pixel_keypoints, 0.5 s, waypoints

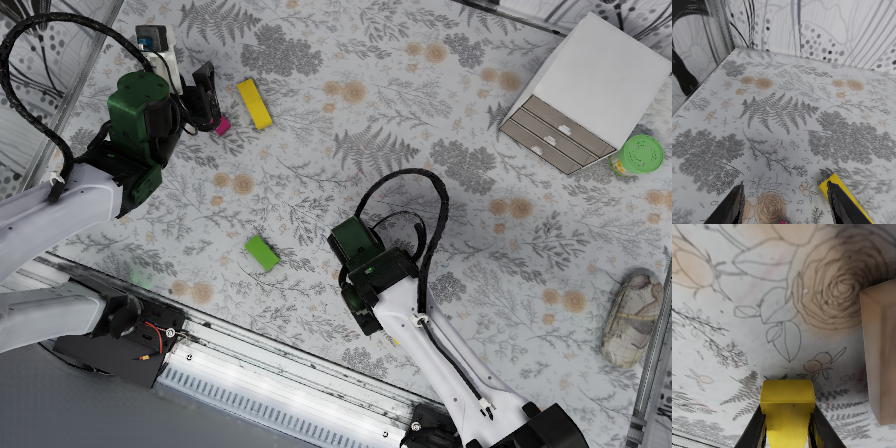R 79 139 738, 10 30 95, 85 -53 8, 29. L -232 -245 700, 11 -80 60, 99 8 -8, 59. Camera 768, 0 -15 -99

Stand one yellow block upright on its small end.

R566610399540607424558585423 L367285487406280552362293544
